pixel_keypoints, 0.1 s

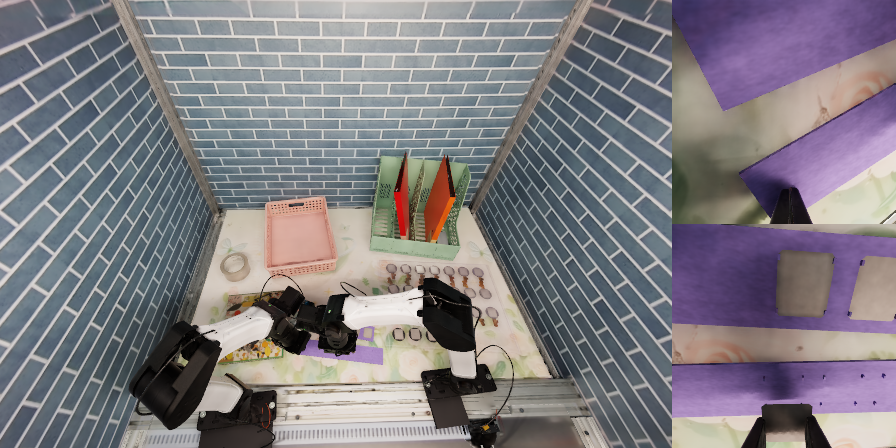R 6 370 811, 2 67 74, 99 7 -8, 23. L -103 377 835, 33 66 68, 83 14 -54, 0. Camera 891, 1 -66 -75

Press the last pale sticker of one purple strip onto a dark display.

R501662495496683495507684497 L448664502467689502462685501
